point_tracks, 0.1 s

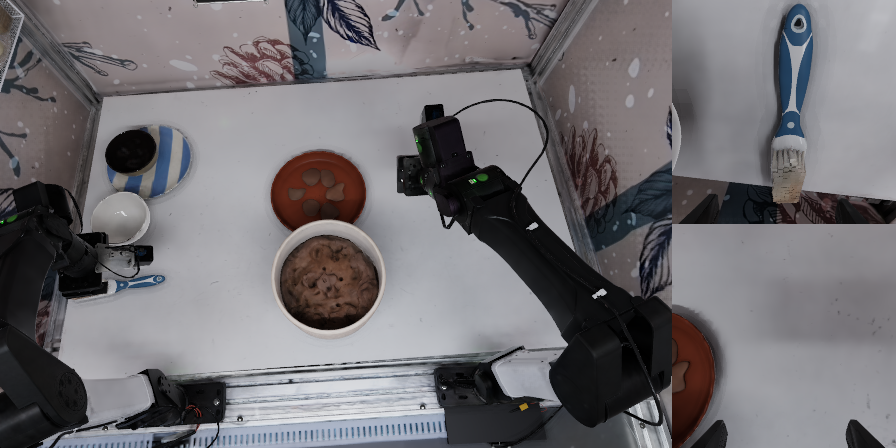R 165 -108 760, -2 -30 95, 100 -7 0, 67. L -459 96 775, -16 36 92, 18 93 -33, 68. Camera 840, -1 -36 -93
0: (439.6, 179.7, 0.645)
1: (399.9, 168.9, 0.760)
2: (445.6, 165.6, 0.759)
10: (72.3, 255.6, 0.664)
11: (99.5, 295.5, 0.760)
12: (100.1, 251.8, 0.789)

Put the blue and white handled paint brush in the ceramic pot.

0: (439.6, 179.5, 0.645)
1: (399.6, 168.8, 0.759)
2: (445.8, 165.5, 0.759)
10: (73.1, 257.7, 0.671)
11: (99.5, 299.2, 0.764)
12: (101.1, 256.0, 0.796)
